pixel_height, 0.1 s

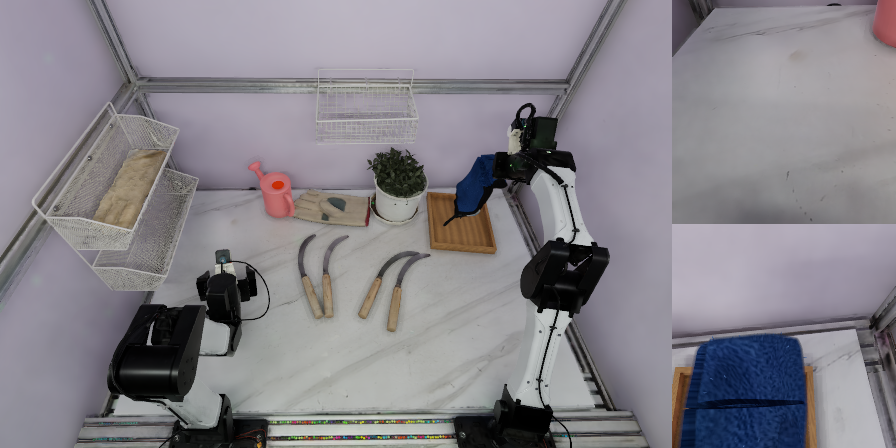R 456 647 728, 8 69 72, 100 -1 -10, 9. L -279 811 492, -25 37 89, 97 11 23, 93. Camera 887, 1 78 63, 100 -1 0

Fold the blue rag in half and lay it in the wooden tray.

R507167244495498501491 L228273077
